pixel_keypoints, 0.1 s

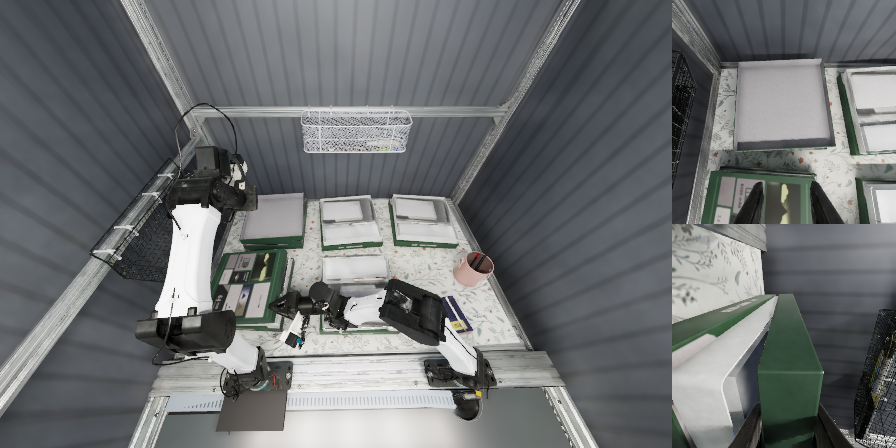R -199 273 685, -99 10 12, -16 -64 -75, 30. L -266 -72 639, -2 -5 100, 100 -3 2, 29. Camera 798, -1 -63 -78

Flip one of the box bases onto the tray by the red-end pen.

R477623495442628477440624510 L395460500423465500403465500
